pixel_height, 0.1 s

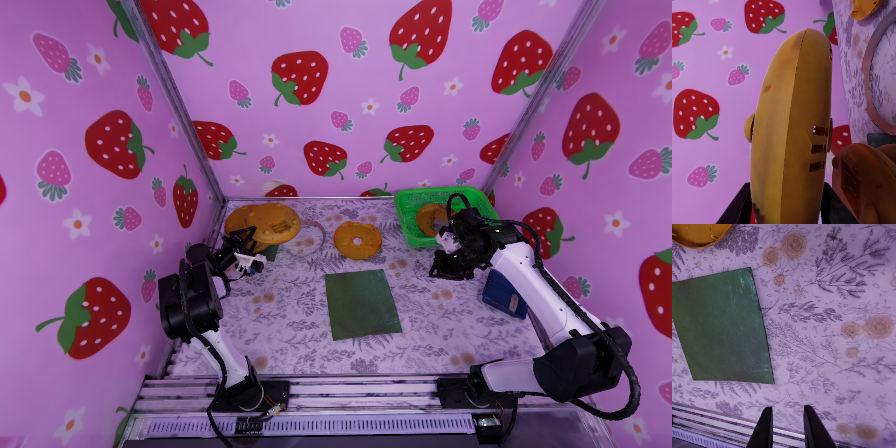R 285 687 388, -28 94 18, 96 28 0, 20. L -268 700 544, 62 -2 79, -4 100 6, 44. Camera 874, 0 77 64, 100 0 0

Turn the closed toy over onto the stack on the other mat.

R436274187500500500499 L241225190505484495456
